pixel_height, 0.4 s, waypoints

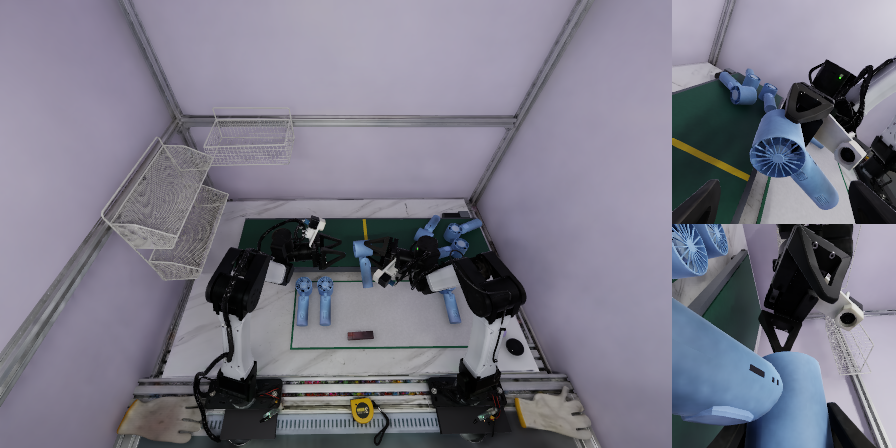R 110 745 500, -95 3 30, -2 -100 6, 52. L 17 732 494, 99 0 12, 10 -47 -87, 83. Camera 894, 1 78 63, 100 -1 0

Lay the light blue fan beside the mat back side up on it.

R368247159503500501487 L339249162500500500501
